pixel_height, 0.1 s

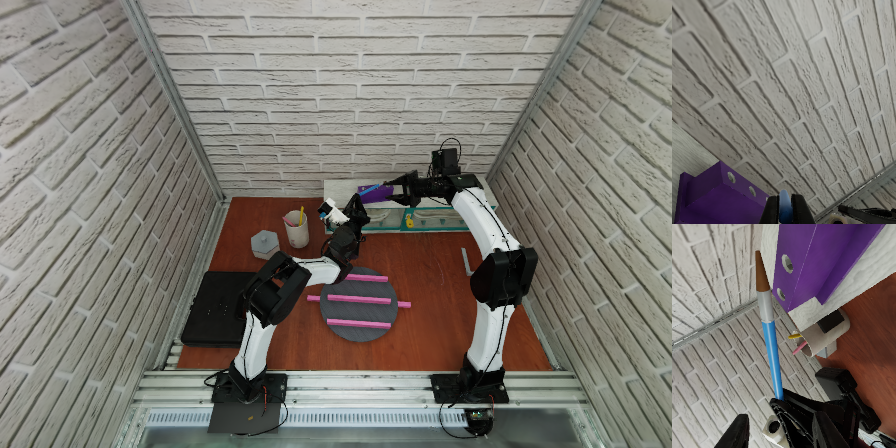R 166 598 618, -81 46 38, 21 82 -54, 36. L 61 616 600, 13 -26 96, 47 -83 -29, 9. Camera 879, 0 78 63, 100 0 0

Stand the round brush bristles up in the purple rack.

L358199267502503498491
